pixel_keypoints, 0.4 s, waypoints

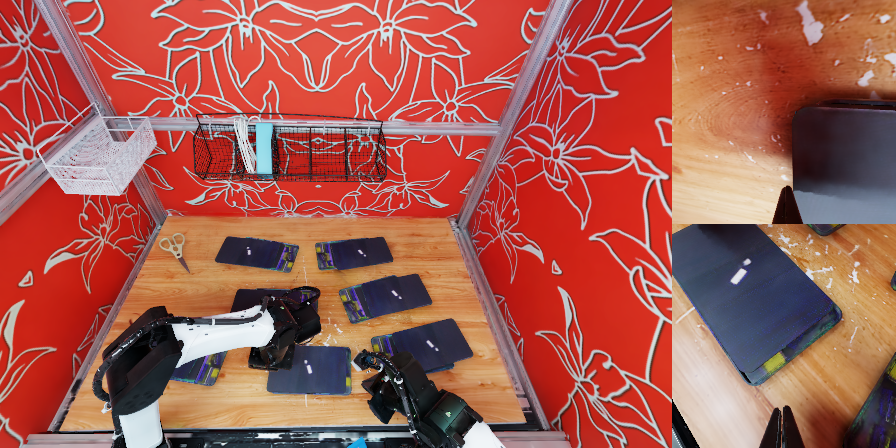R 73 390 754, -54 21 81, 63 -54 56, 0. L -173 359 803, -26 64 73, 96 21 16, 0. Camera 860, 3 -70 -71

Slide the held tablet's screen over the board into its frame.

R564757500527743499532733499 L435693512430720505422717504
